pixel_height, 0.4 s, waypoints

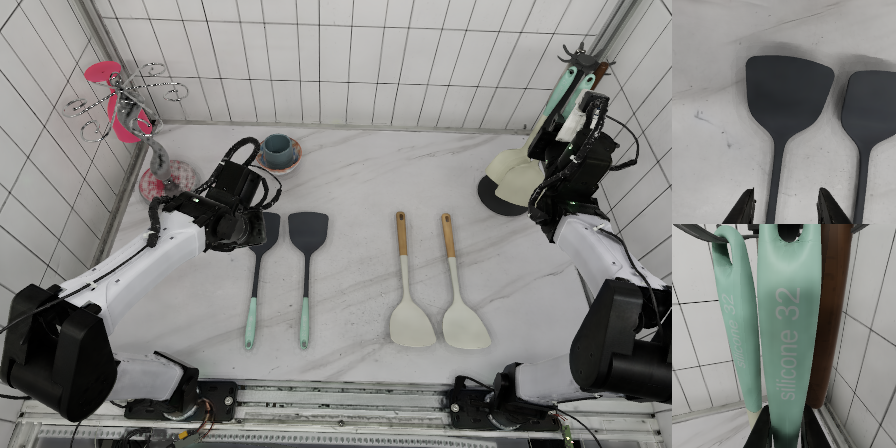R 444 538 584, 30 4 95, 95 2 -30, 13. L -165 718 432, 4 89 45, 98 -11 13, 35. Camera 850, 2 84 54, 100 -2 0

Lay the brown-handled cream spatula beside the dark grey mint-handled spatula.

R562125315502498499487 L247233132500500500501
